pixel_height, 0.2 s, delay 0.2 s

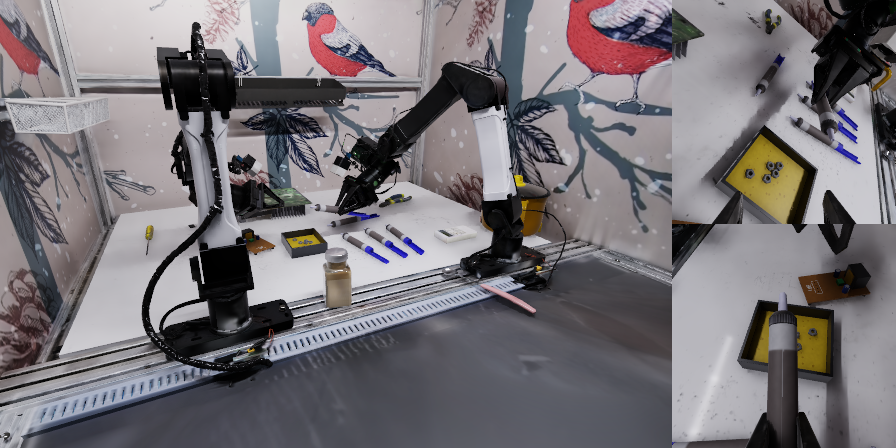R 12 302 874, -70 56 -43, -53 0 85, 18. L -153 276 815, 76 39 52, 65 -52 -56, 50. Camera 390, 0 37 93, 100 0 0

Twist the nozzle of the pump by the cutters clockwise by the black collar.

R340209088500500500482 L293204123520513503499
